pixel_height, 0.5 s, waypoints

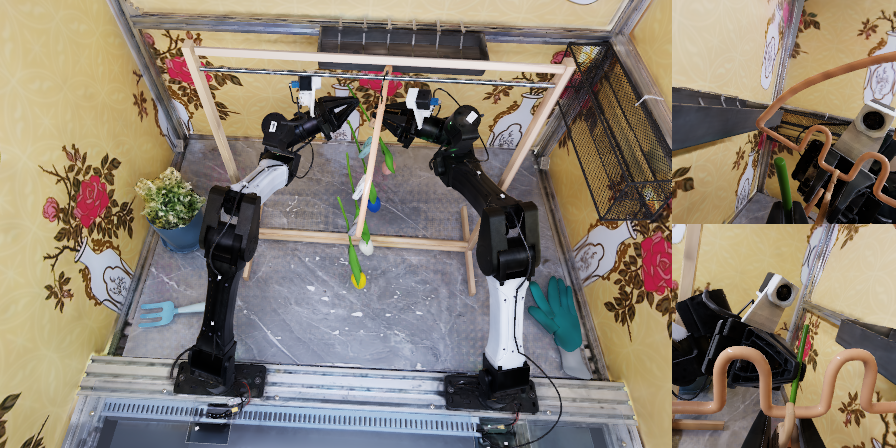R 101 632 693, -95 -18 24, 29 -29 91, 16. L 42 623 714, 90 -35 27, 20 -22 -96, 4. Camera 981, 1 85 53, 100 -1 0

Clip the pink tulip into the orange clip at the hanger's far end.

R379114342499500499484 L354102363500500499496
